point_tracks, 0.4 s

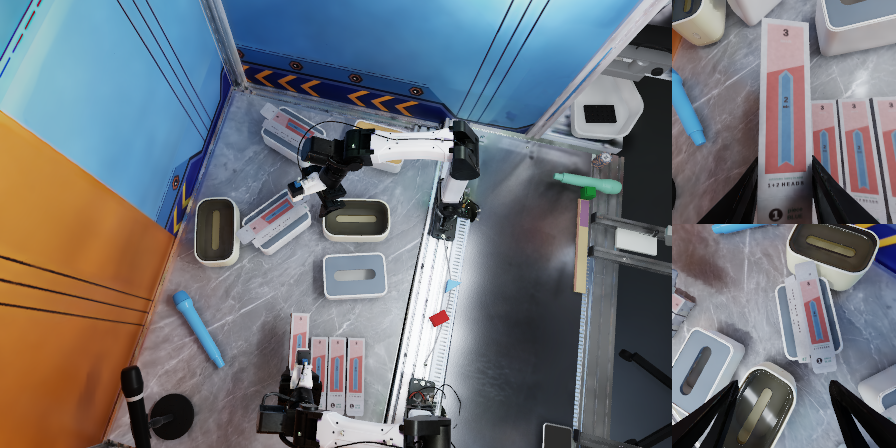R -57 -65 1187, -43 55 71, -49 -81 33, 93. L -99 379 1123, -15 -33 93, 98 8 18, 48. Camera 1299, 0 -29 -96
0: (333.8, 172.1, 1.101)
1: (324.8, 216.8, 1.168)
2: (305.2, 184.0, 1.205)
10: (300.9, 405.2, 1.012)
11: (310.6, 371.8, 1.130)
12: (284.4, 371.4, 1.117)

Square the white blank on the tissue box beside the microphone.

0: (308.9, 169.7, 1.143)
1: (306.5, 211.7, 1.219)
2: (282.7, 182.2, 1.245)
10: (283.4, 413.8, 1.030)
11: (303.7, 391.2, 1.147)
12: (282.5, 390.6, 1.152)
